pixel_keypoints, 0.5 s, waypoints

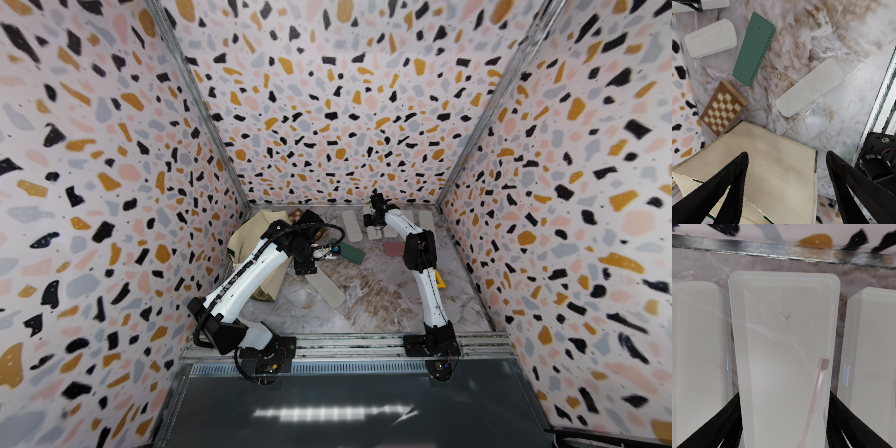R 197 -6 1112, -8 20 98, 99 -8 10, 70. L -90 127 717, 12 40 91, 9 91 -41, 77. Camera 885, 1 -64 -77

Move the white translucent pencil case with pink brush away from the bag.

R542491503527499503545497503 L478543588477584552491547567
